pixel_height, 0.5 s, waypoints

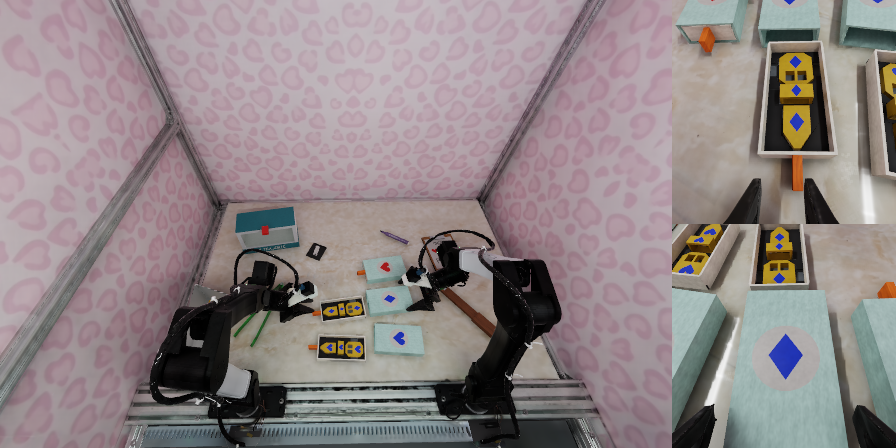R 224 846 400, -77 62 -12, -13 2 99, 91. L -87 840 360, 76 63 14, 16 3 -99, 30. Camera 893, 0 77 64, 100 0 0

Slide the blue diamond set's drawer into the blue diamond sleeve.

R407294051502500501501 L309310050497500499501
